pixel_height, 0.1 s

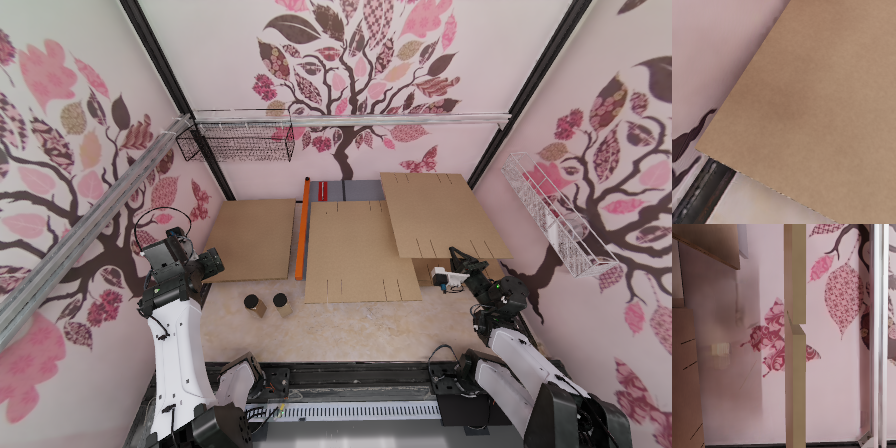R 361 586 375, -29 0 96, 4 -100 1, 4. L -397 553 320, -36 66 66, 88 0 48, 75. Camera 800, -1 77 64, 100 1 0

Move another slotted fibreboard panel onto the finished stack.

R475249234512496492496 L201263247500500500501
